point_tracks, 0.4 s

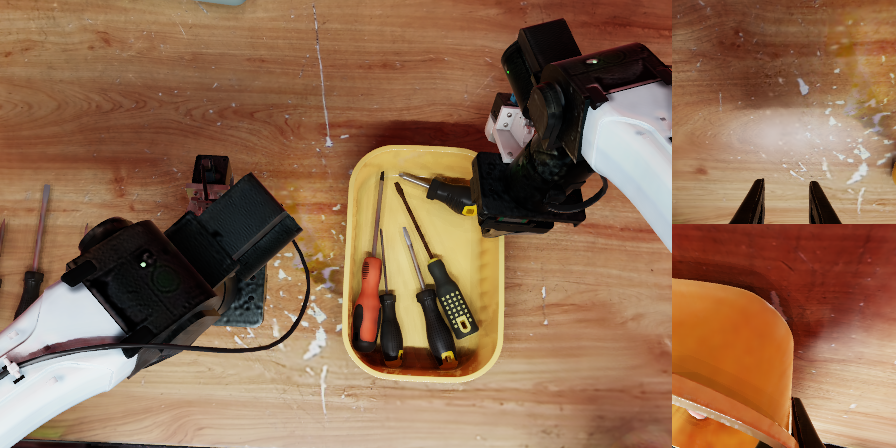R 168 2 728, -21 43 88, 98 8 19, 4. L -114 59 676, 1 6 100, 100 5 -1, 30. Camera 763, 1 -18 -98
0: (547.5, 169.5, 0.623)
1: (483.1, 225.2, 0.726)
2: (504.0, 227.0, 0.730)
10: (195.4, 286.9, 0.556)
11: (246.5, 284.4, 0.676)
12: (196.4, 281.7, 0.676)

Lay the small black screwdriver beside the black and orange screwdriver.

0: (547.4, 169.6, 0.623)
1: (484.7, 225.4, 0.726)
2: (502.2, 226.9, 0.730)
10: (286.1, 284.3, 0.550)
11: (318.1, 277.8, 0.671)
12: (266.5, 278.4, 0.669)
